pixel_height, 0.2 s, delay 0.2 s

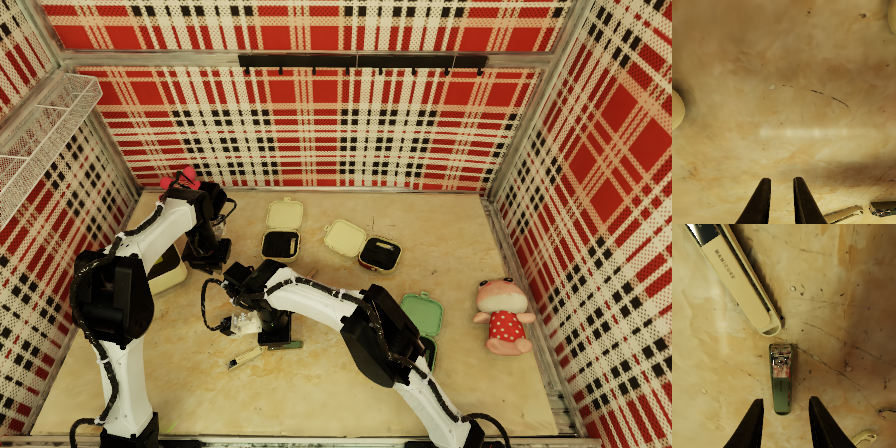R -126 837 362, 1 100 0, -7 0 100, 32. L -295 793 516, -1 100 -1, 100 1 -3, 15. Camera 883, 1 76 64, 100 -1 0

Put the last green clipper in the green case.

R279337050499498499500 L215270090500500500499
